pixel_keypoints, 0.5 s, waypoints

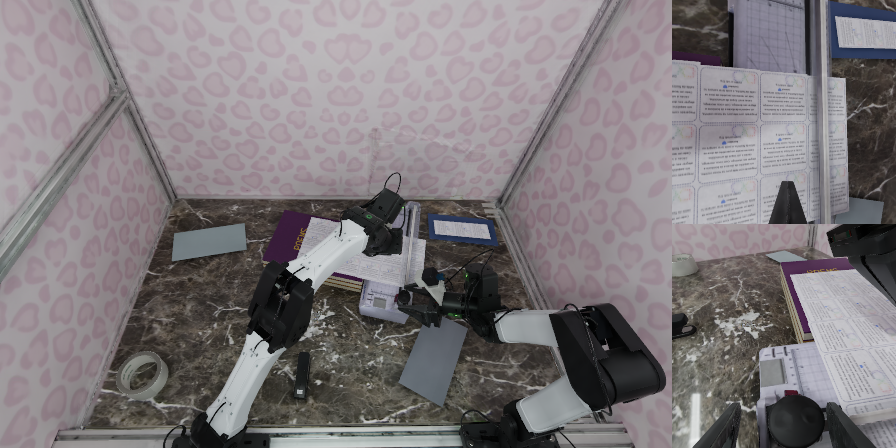R 176 186 878, -89 -4 46, 35 -69 63, 61. L 143 63 947, 36 26 90, 93 0 -37, 0. Camera 889, 3 -65 -76

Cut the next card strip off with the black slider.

R618618508565624514573590507 L547538542561554537554554536
